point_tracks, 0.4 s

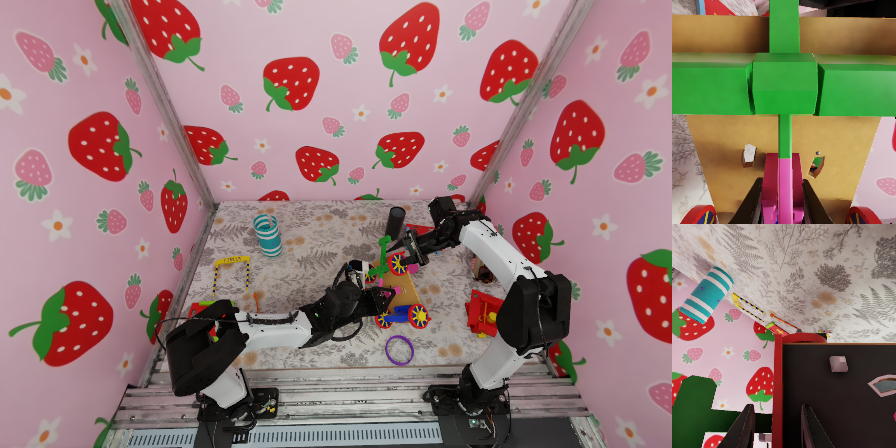R 163 95 795, -81 38 44, 34 92 -17, 32. L 144 192 753, 83 -18 53, 46 -33 -82, 24. Camera 863, 1 -67 -74
0: (431.8, 242.0, 0.742)
1: (388.6, 248.1, 0.800)
2: (395.4, 265.0, 0.791)
10: (353.7, 308.6, 0.689)
11: (393.2, 292.7, 0.735)
12: (383.4, 294.6, 0.771)

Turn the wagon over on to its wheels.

0: (431.8, 242.1, 0.743)
1: (390.7, 253.4, 0.797)
2: (393.3, 259.9, 0.794)
10: (353.7, 308.6, 0.689)
11: (390.5, 293.2, 0.744)
12: (386.0, 294.0, 0.761)
